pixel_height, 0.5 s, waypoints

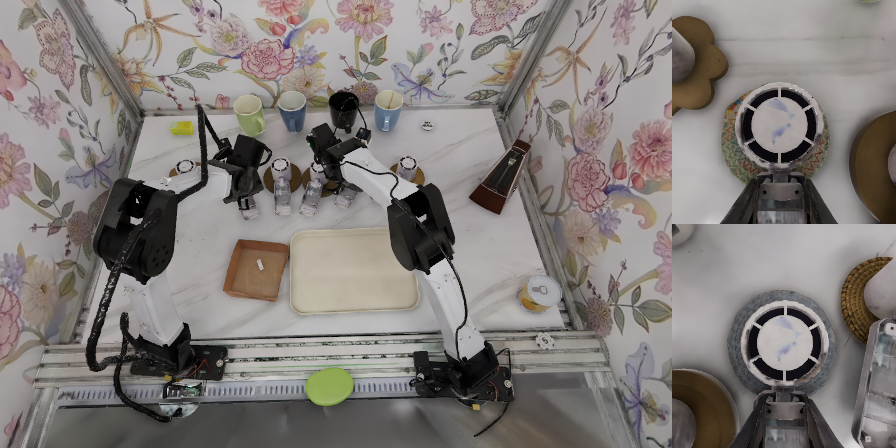R 55 825 624, 29 82 49, 89 -3 -46, 27. L -251 827 595, -23 81 54, 91 -2 42, 27. Camera 878, 0 87 50, 100 0 0

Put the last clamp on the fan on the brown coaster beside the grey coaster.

R356176054500500500512 L240186051500500500513
